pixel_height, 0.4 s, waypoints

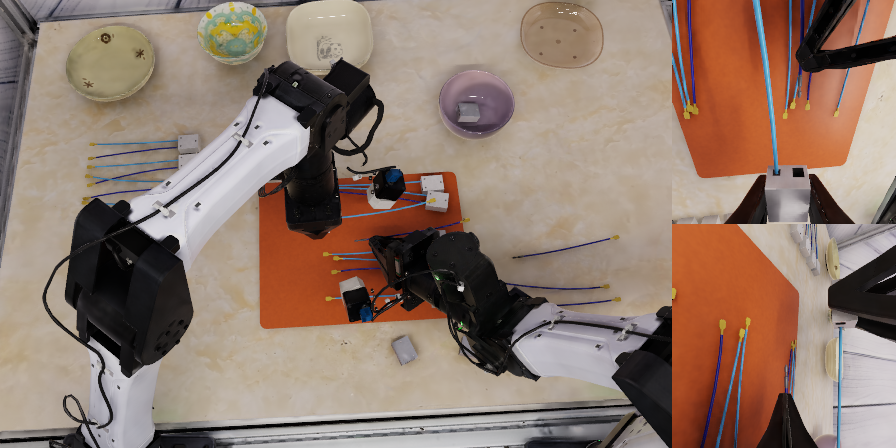R 31 786 282, -62 47 62, -10 -84 53, 1. L -54 749 301, 1 99 -14, 10 -14 -99, 24. Camera 853, -3 93 37, 100 4 0

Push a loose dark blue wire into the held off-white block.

R365232097508500507499 L316222104499500500476
